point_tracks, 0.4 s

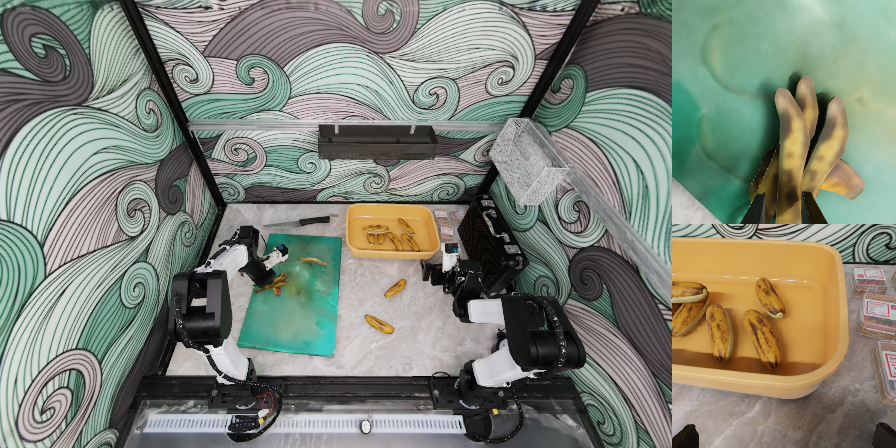R 346 128 949, -14 -44 89, 99 -8 12, 93. L -232 192 941, 17 50 85, 71 53 -46, 19. Camera 892, 0 -65 -76
0: (453.8, 282.8, 0.842)
1: (420.2, 262.6, 0.942)
2: (451.2, 259.5, 0.955)
10: (253.6, 267.0, 0.840)
11: (271.9, 283.4, 0.932)
12: (265.2, 276.3, 0.950)

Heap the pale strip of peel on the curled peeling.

0: (453.8, 282.7, 0.842)
1: (420.2, 262.5, 0.942)
2: (451.2, 259.4, 0.955)
10: (258.0, 253.9, 0.824)
11: (277.3, 274.6, 0.910)
12: (269.8, 263.4, 0.938)
